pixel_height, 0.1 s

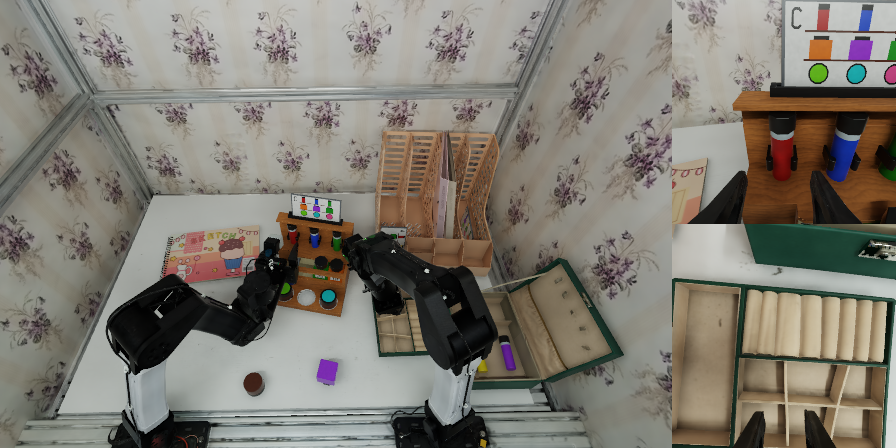R 149 803 407, 41 91 0, 13 -6 -99, 26. L -134 727 540, 21 0 98, 98 -1 -21, 46. Camera 873, 0 76 65, 100 0 0

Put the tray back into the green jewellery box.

R395306061503499501499 L286246147500500500501
